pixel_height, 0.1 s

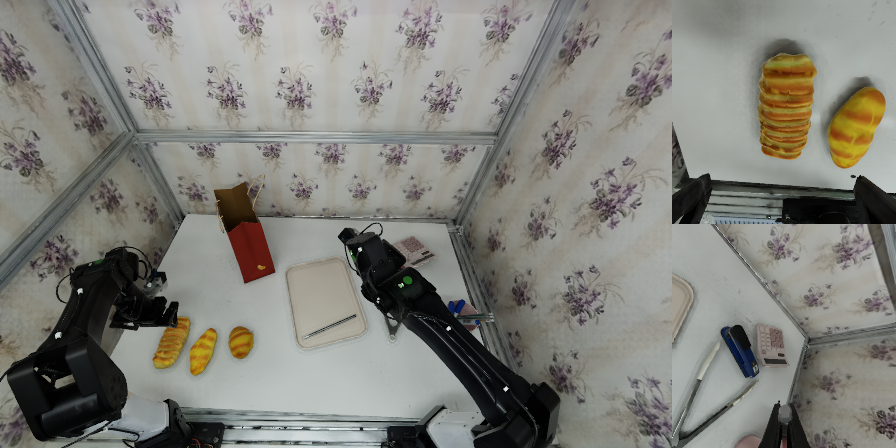R 123 575 440, 22 51 83, 60 -75 29, 5. L -471 744 326, 0 100 -2, 100 0 3, 94. Camera 873, 1 73 68, 100 -1 0

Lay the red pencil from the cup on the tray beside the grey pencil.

R369263265479481489495 L156325129500500500501
